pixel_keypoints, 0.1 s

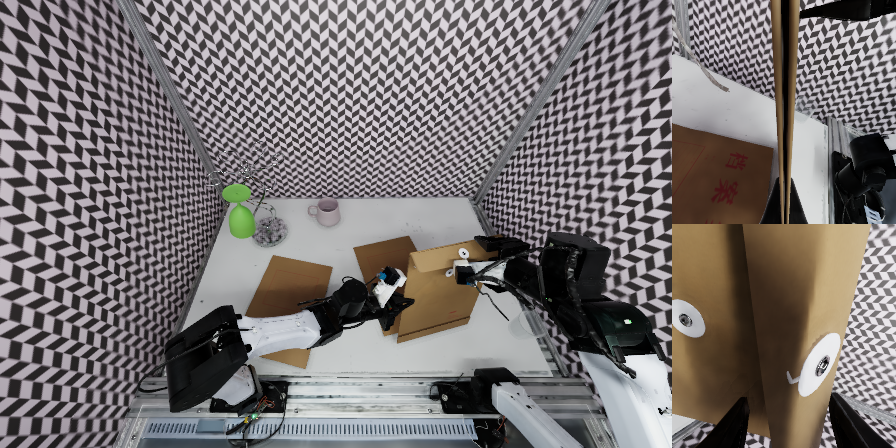R 338 64 561, -18 -30 94, -12 -94 -33, 57. L 188 198 615, 96 -7 26, 26 49 -83, 2. Camera 798, -1 -63 -78

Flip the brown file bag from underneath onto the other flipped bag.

R699586458647565469651516458 L529625495575617496573611485
